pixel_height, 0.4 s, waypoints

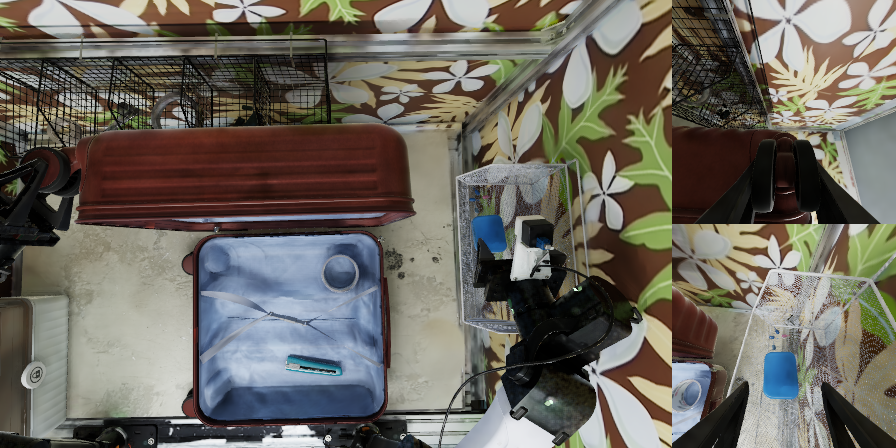R 276 602 10, 3 69 73, 99 -11 6, 72. L -352 450 94, 64 2 77, 0 -100 2, 46. Camera 933, 0 100 7, 100 0 0

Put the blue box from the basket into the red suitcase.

R501243313496507508499 L042172486500495500455
